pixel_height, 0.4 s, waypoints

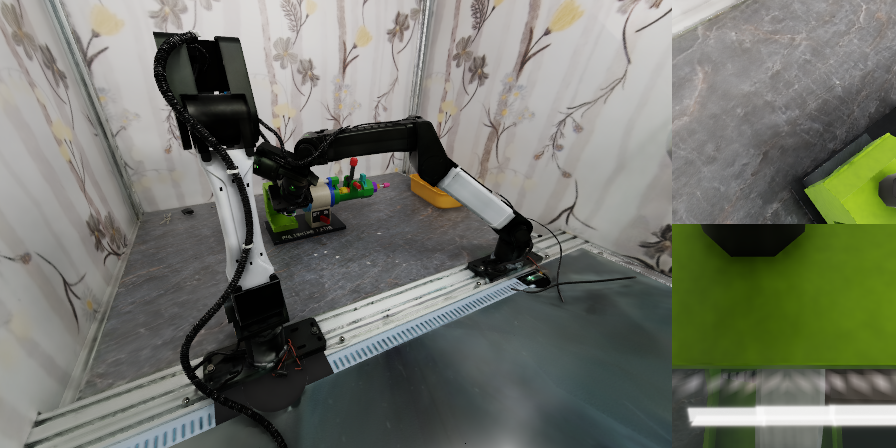R -138 322 688, -30 71 64, 91 0 42, 37. L -266 171 727, 19 71 68, 98 -7 -20, 35. Camera 430, 0 48 88, 100 0 0

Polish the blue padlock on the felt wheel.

R286207107500500500463 L236149259500500500501
